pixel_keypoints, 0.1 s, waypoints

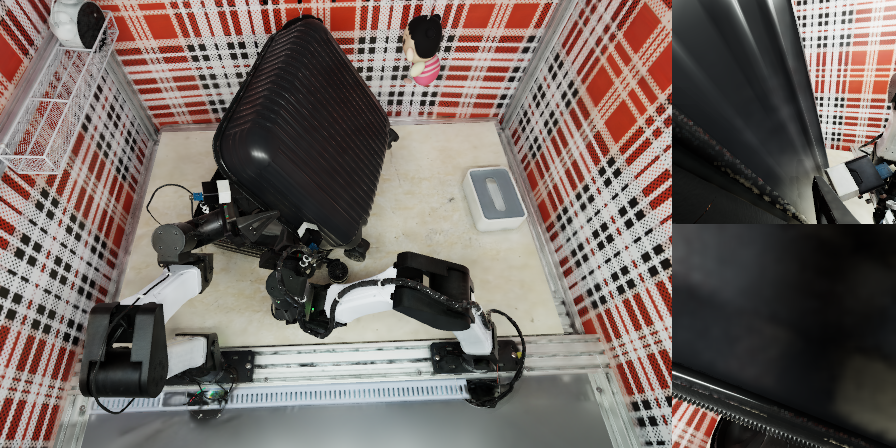R -110 11 838, -10 -85 52, 82 23 53, 0. L -128 -36 743, 94 -35 -3, 29 82 -49, 41. Camera 930, -1 -50 -86

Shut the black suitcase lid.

R453583500447506500455509500 L381503503441493499435455510
